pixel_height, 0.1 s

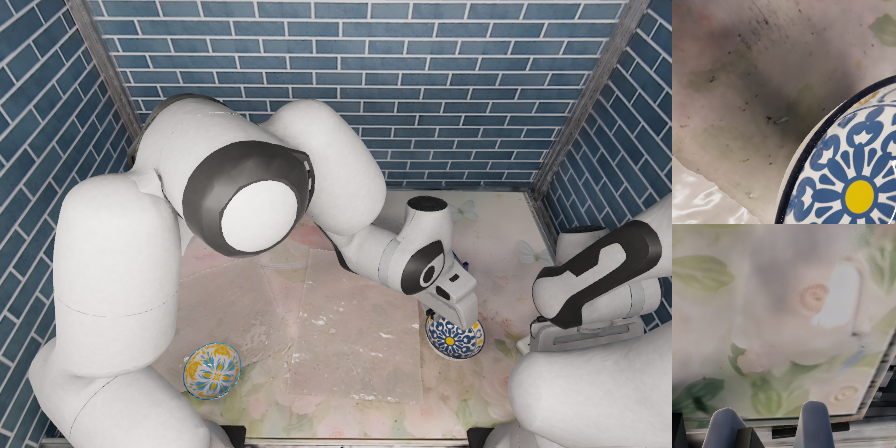R 486 758 287, 16 80 -58, 99 -11 12, 30. L 210 762 407, 17 95 -25, 59 -30 -75, 3. Camera 863, 0 76 66, 100 0 0

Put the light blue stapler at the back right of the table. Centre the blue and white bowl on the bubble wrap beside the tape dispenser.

R581363108500494500493 L427311100500500500497
